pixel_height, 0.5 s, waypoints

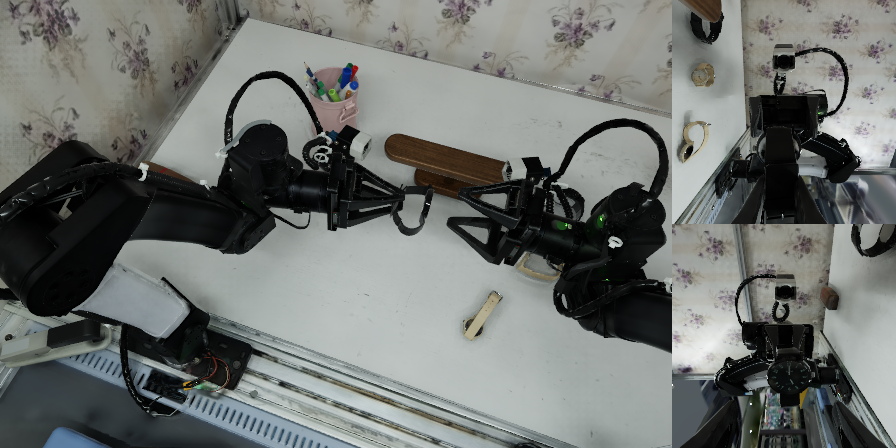R 164 522 322, -94 1 35, 0 100 -2, 67. L 75 523 339, 99 1 -12, 1 -100 2, 20. Camera 714, -1 87 50, 100 1 0

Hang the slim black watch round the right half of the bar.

R444208191503496497501 L394200191500501500496
